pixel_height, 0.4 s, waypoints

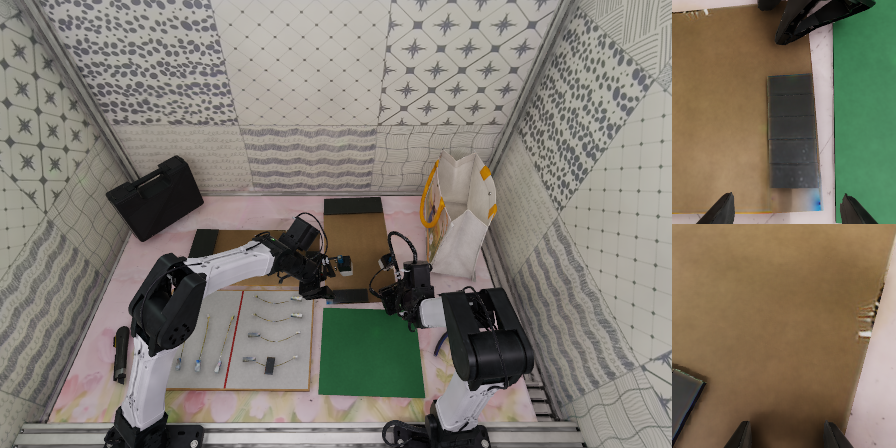R 147 881 482, -28 74 62, 91 -1 42, 41. L -13 831 469, 60 80 5, -1 7 -100, 60. Camera 896, 0 77 63, 100 0 0

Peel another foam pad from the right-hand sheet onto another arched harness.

R389295005494500499501 L333290035494499506501
